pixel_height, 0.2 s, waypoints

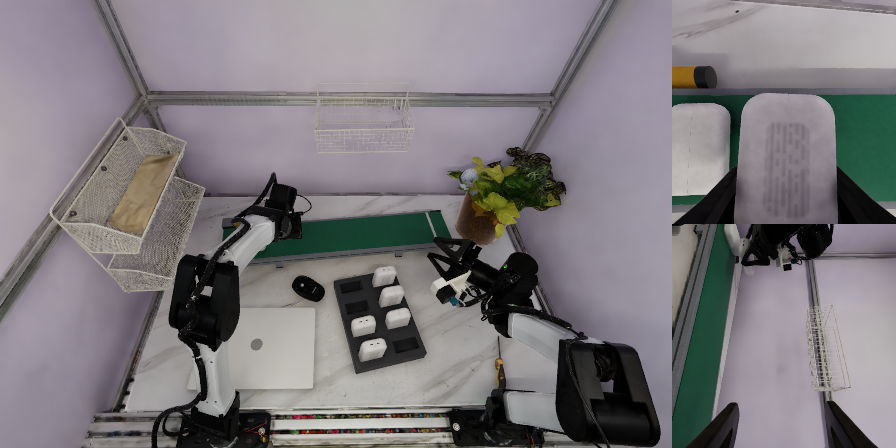R 252 659 466, -79 1 62, 0 -100 1, 61. L -143 762 608, -6 82 56, 99 0 10, 60. Camera 887, 1 77 64, 100 -1 0

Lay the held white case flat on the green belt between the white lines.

R437250229500500500499 L282232110501496501485
